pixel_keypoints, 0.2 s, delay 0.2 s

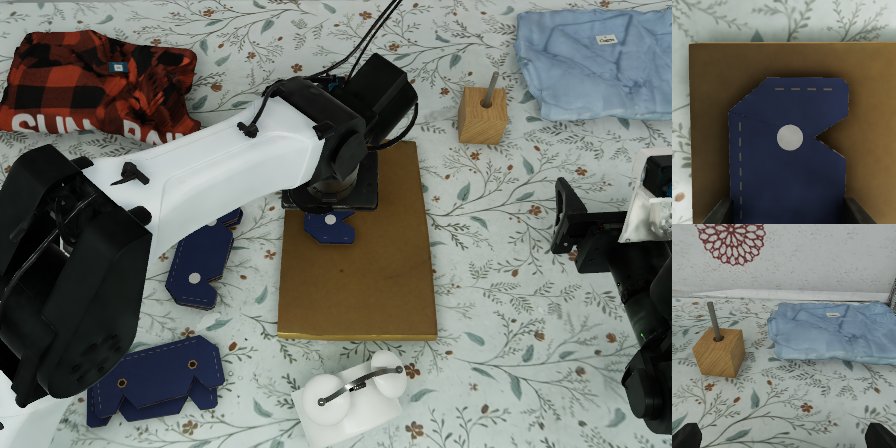R 295 -39 690, -5 -77 63, 100 -5 2, 93. L -7 -39 772, -1 14 99, 100 2 0, 60. Camera 696, 1 -48 -88

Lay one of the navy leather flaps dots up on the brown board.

R809583500 L497426510536457509455456507
